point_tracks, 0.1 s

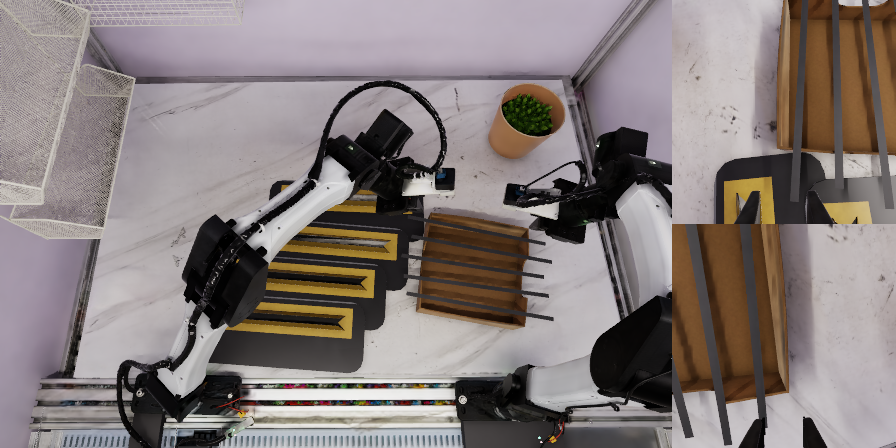R 380 -7 783, -19 18 97, 25 -94 22, 23. L 160 -44 803, 67 30 68, -14 95 -27, 23. Camera 863, 0 -34 -94
0: (585.7, 206.3, 0.667)
1: (535.3, 231.0, 0.778)
2: (538.5, 209.6, 0.788)
10: (382.0, 178.4, 0.721)
11: (417.7, 211.7, 0.797)
12: (419.5, 191.1, 0.808)

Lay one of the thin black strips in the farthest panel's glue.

0: (582.7, 210.7, 0.674)
1: (531.6, 236.9, 0.782)
2: (533.4, 216.3, 0.794)
10: (385.0, 181.5, 0.728)
11: (419.7, 217.0, 0.801)
12: (422.8, 197.3, 0.813)
